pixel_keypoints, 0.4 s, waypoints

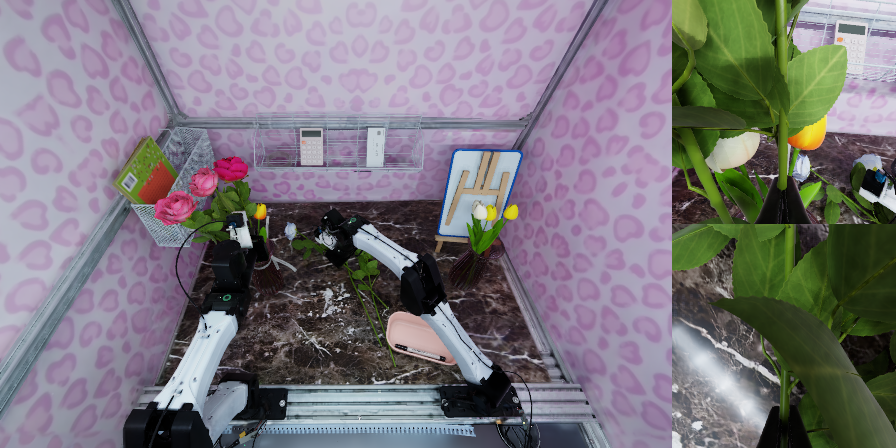R 4 129 996, -19 49 85, 65 -59 48, 4. L -228 18 768, -2 -65 76, 100 -7 -3, 3. Camera 885, -1 -63 -77

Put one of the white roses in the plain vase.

R516527471506549478508546473 L408561507421513510416514510
